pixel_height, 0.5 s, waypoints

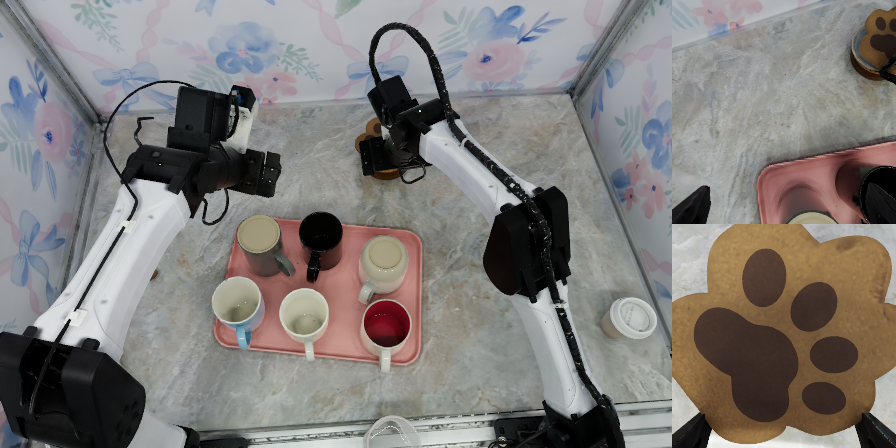R 110 767 543, -6 92 38, 98 -1 17, 91. L -148 612 429, 17 78 60, 96 0 -28, 93. Camera 834, 0 89 46, 100 0 0

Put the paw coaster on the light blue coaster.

R390164058500500501502 L248164222500500500500
